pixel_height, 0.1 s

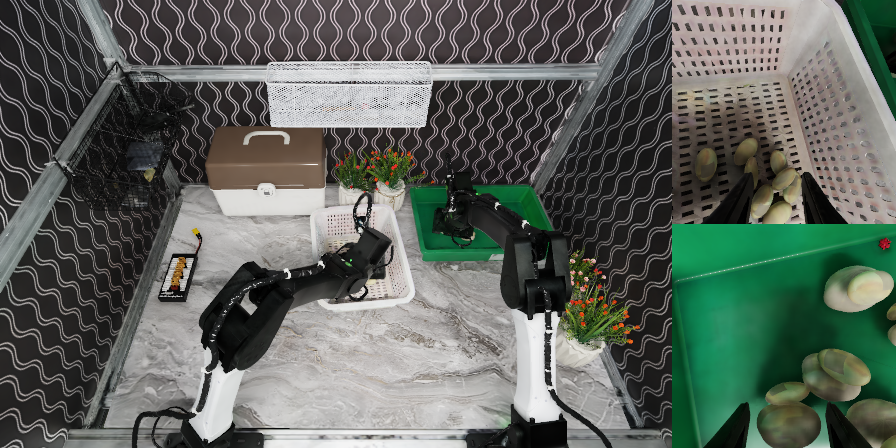R 315 855 679, 5 89 45, 98 4 -18, 55. L 81 813 545, 24 69 68, 97 -21 -13, 37. Camera 884, 0 78 63, 100 0 0

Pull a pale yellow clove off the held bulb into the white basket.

R449225053500500500501 L369255095500500500501
